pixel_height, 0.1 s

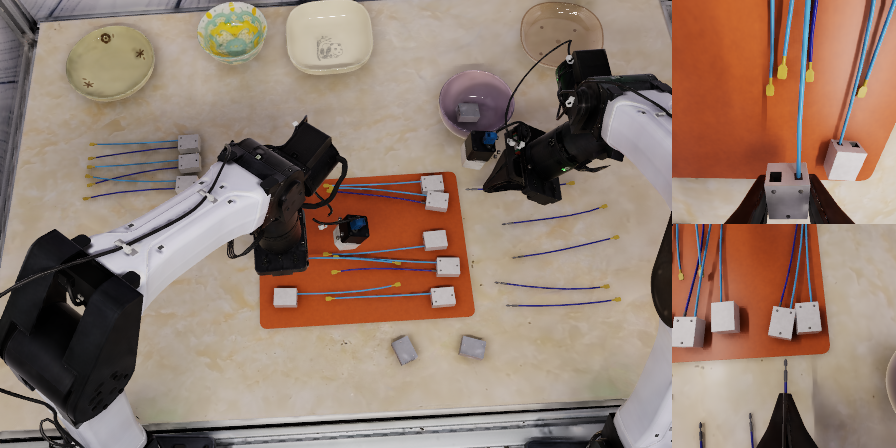R 199 795 373, -56 83 -1, 0 2 100, 1. L -100 802 272, -1 100 -1, 10 -1 -100, 24. Camera 853, -3 93 37, 100 4 0

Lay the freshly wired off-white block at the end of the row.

R478183068495499500499 L284242089516500500476
